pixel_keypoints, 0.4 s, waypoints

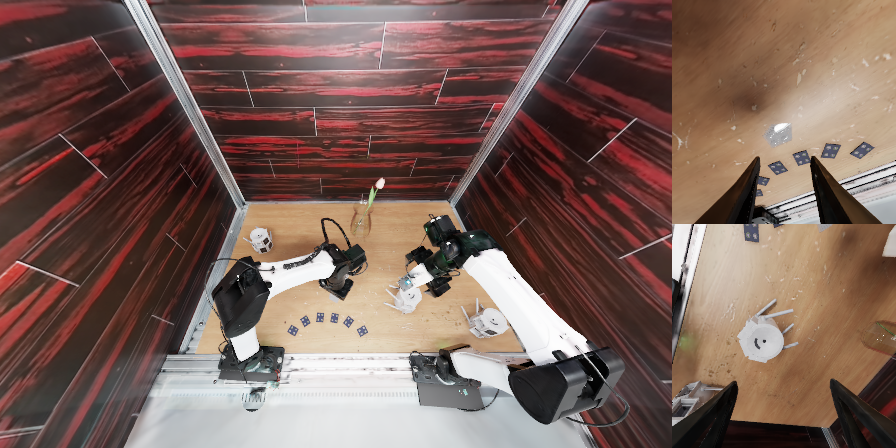R 259 168 642, -16 51 84, -45 -80 40, 94. L 2 243 733, 3 61 79, 84 41 -34, 52. Camera 795, -1 -63 -78

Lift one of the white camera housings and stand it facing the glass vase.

R598564503596611485568568500 L500581502507609503492595497
